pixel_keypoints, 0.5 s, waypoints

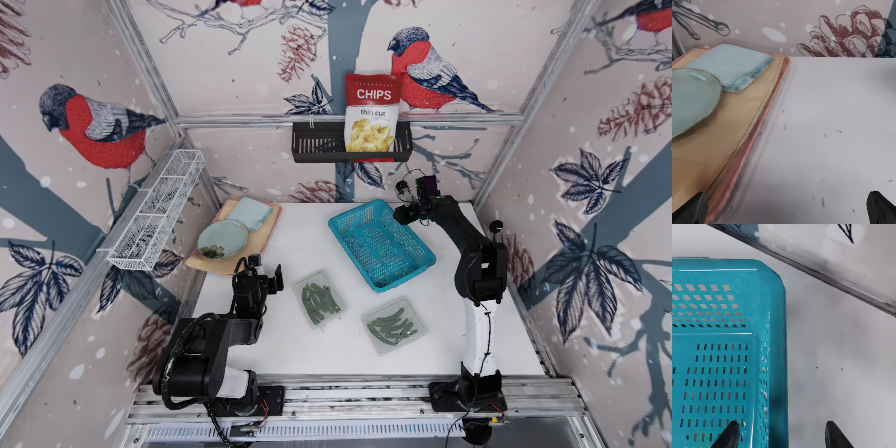R 245 -37 1033, -30 8 95, 88 -37 31, 45. L -239 149 915, -2 -54 84, 100 -2 1, 93. Camera 898, 0 -64 -77

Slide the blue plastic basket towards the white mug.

R581490527557497526568490522 L434594452465566454436559476
